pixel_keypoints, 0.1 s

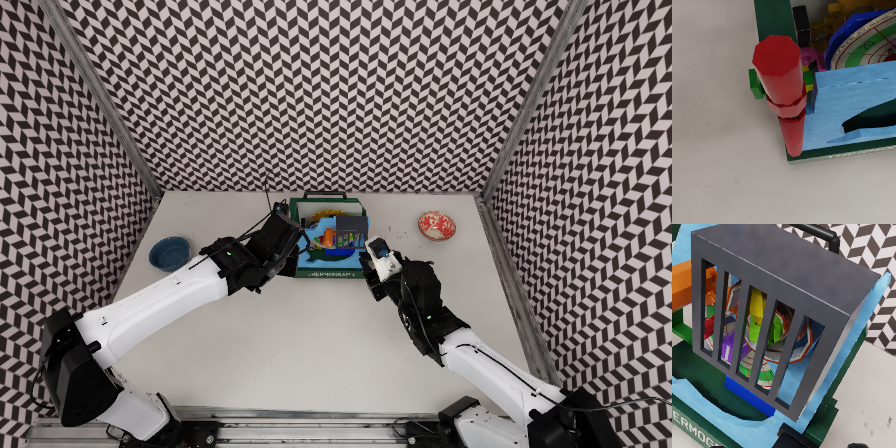R 83 77 790, -43 -50 75, 84 -52 14, 46. L -126 65 789, 5 -7 100, 99 15 -4, 36. Camera 870, 0 -64 -77

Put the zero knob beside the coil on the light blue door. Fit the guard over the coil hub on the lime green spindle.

R556609485520563496547539480 L414545514442547510422540513
